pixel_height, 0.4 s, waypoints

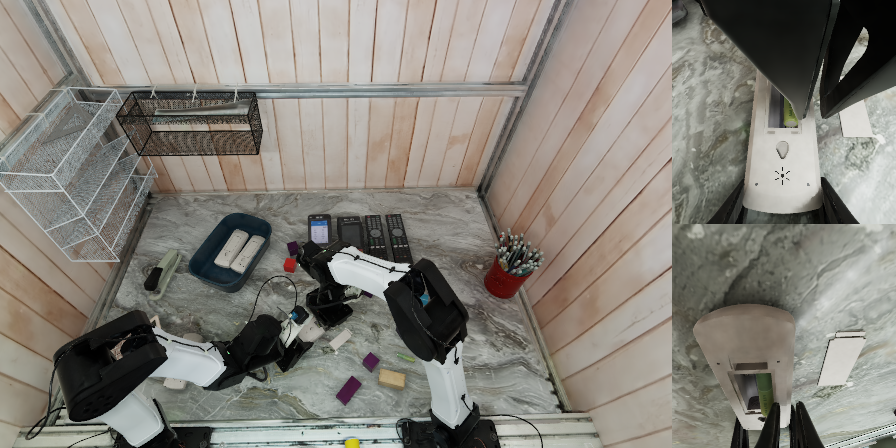R -35 853 387, -14 98 -17, 65 -4 -76, 12. L -92 877 364, 59 63 51, 65 -1 -76, 48. Camera 891, -1 77 64, 100 1 0

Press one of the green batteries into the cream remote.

R321319049506499505501 L303338013500500500493
